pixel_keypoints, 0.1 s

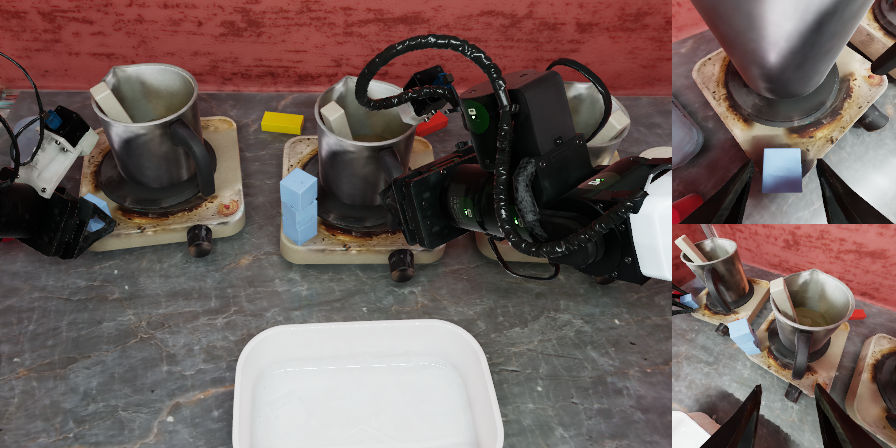R 76 -35 622, -44 -13 89, 85 -37 36, 48. L -296 -11 726, 34 3 94, 86 39 -33, 56. Camera 599, 2 -67 -74

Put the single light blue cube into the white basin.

R651464500545467499602430501 L167476499274501501231466498
